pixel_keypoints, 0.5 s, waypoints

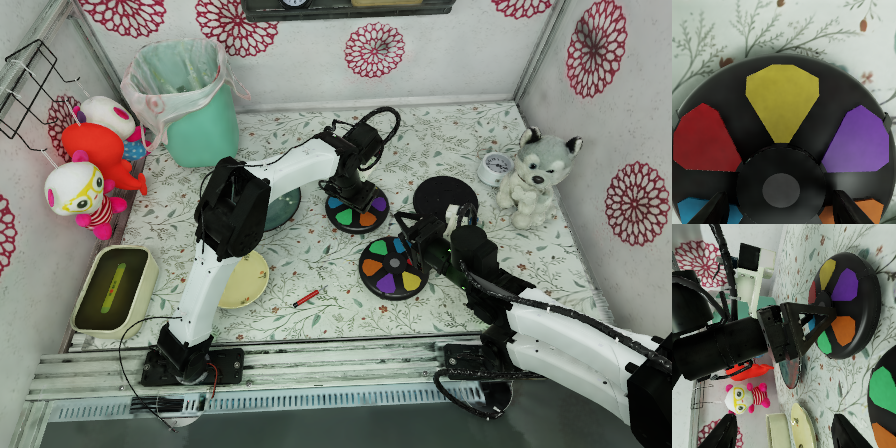R 138 7 812, -58 -49 65, 25 66 71, 55. L 46 -56 971, 19 33 92, 82 46 -33, 63. Camera 832, -2 -55 -84

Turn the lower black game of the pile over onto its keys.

R611552500564484497569523503 L511436505527475510510462498
